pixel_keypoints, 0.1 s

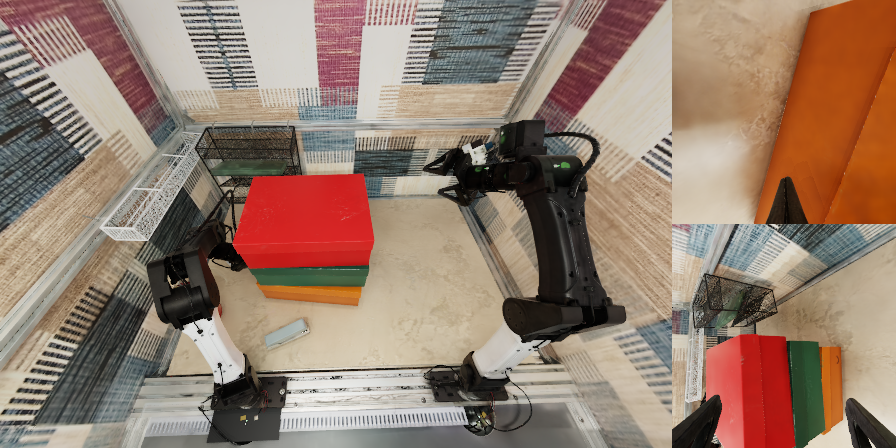R 263 -115 599, -58 -10 81, 64 55 53, 92. L -274 138 835, 59 36 72, 77 -52 -37, 0. Camera 796, -1 -63 -78

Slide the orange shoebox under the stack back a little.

R649430499591414503607453496 L398545502430555500426558501
